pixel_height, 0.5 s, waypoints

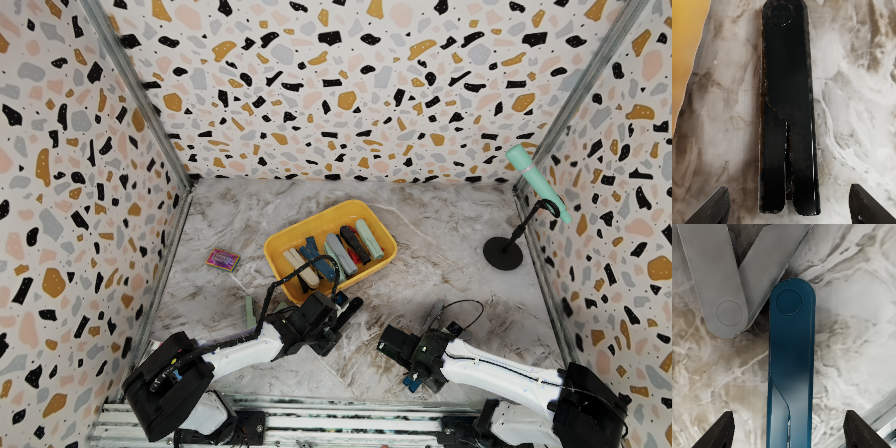R 214 921 222, 21 95 21, 71 0 -71, 63. L -29 941 319, 36 86 35, 70 0 -71, 66. Camera 986, 0 82 57, 100 1 0

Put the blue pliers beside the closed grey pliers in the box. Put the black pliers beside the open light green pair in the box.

R428365025506500494501 L337323019509499490501
